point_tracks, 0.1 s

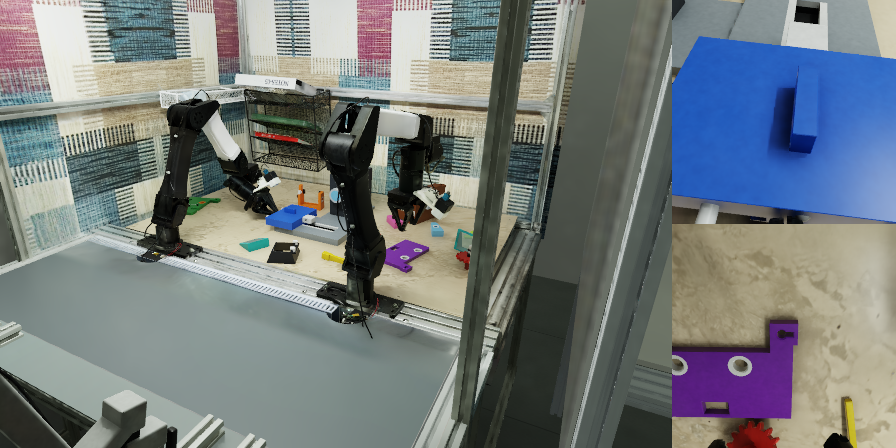R 183 -3 1188, 0 92 38, -68 28 -68, 50. L -197 -36 1541, 79 59 -18, -41 28 -87, 1. Camera 576, 0 -93 -37
0: (411.2, 177.1, 1.142)
1: (416.1, 218.9, 1.211)
2: (400.2, 226.6, 1.164)
10: (248.4, 192.1, 1.563)
11: (274.3, 214.0, 1.532)
12: (277.7, 212.3, 1.551)

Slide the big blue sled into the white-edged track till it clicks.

0: (411.2, 177.0, 1.141)
1: (416.0, 218.9, 1.211)
2: (400.2, 226.5, 1.164)
10: (252.6, 189.3, 1.556)
11: (278.9, 211.3, 1.526)
12: (282.5, 209.2, 1.544)
